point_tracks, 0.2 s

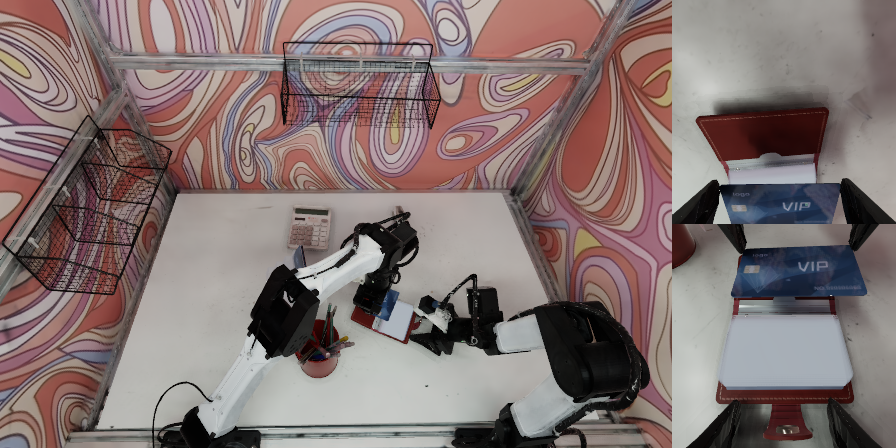R 206 260 924, -74 12 66, 41 -70 58, 61. L 98 184 923, 2 60 80, 44 -73 53, 85. Camera 891, 1 -63 -77
0: (463.6, 330.0, 0.845)
1: (413.1, 341.0, 0.901)
2: (421.9, 313.3, 0.948)
10: (378.0, 273.3, 0.827)
11: (382.4, 280.0, 0.951)
12: (366.6, 314.5, 0.895)

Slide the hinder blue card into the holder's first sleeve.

0: (463.6, 330.0, 0.845)
1: (413.1, 340.8, 0.901)
2: (421.9, 313.4, 0.948)
10: (373.2, 277.8, 0.847)
11: (374.0, 286.2, 0.970)
12: (359.6, 318.3, 0.910)
